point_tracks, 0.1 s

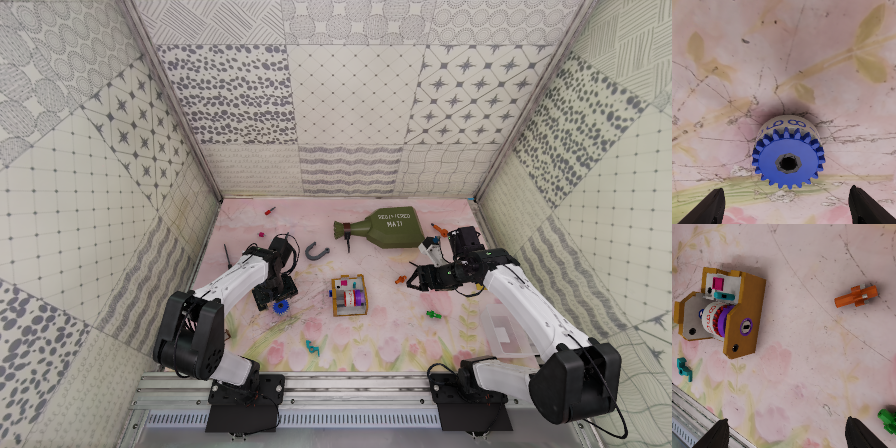R 242 174 793, -51 37 77, 85 11 51, 68. L -182 242 856, -2 63 78, 89 -35 30, 74. Camera 882, 0 -63 -77
0: (453.8, 273.9, 0.700)
1: (408.2, 283.5, 0.770)
2: (429.1, 283.4, 0.815)
10: (272.2, 283.2, 0.763)
11: (292.3, 294.3, 0.870)
12: (264.1, 307.3, 0.842)

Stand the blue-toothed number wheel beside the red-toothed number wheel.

0: (452.9, 276.4, 0.719)
1: (406.7, 282.7, 0.785)
2: (426.0, 284.3, 0.833)
10: (272.2, 283.3, 0.763)
11: (292.5, 294.3, 0.871)
12: (263.9, 307.4, 0.842)
